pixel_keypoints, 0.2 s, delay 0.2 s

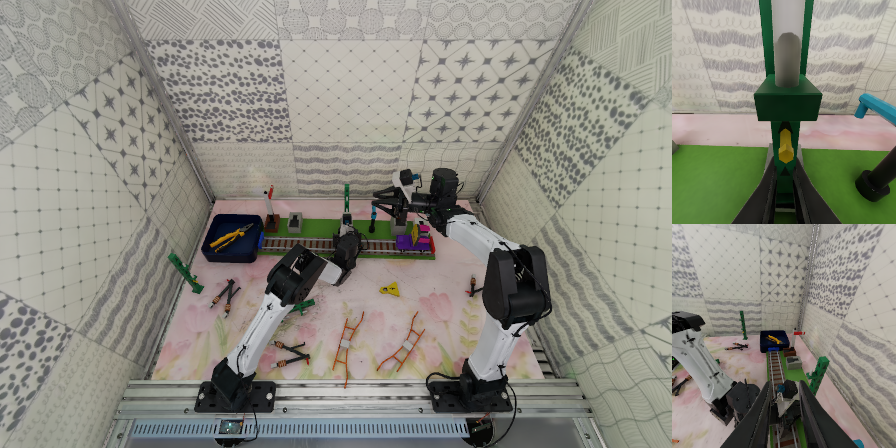R 119 -72 820, -97 -11 20, 20 -81 55, 30. L 40 0 1072, 1 -71 71, 100 -1 -2, 16. Camera 878, 0 -64 -76

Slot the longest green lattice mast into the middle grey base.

R583469500539475497542451503 L511533509513497508509497508
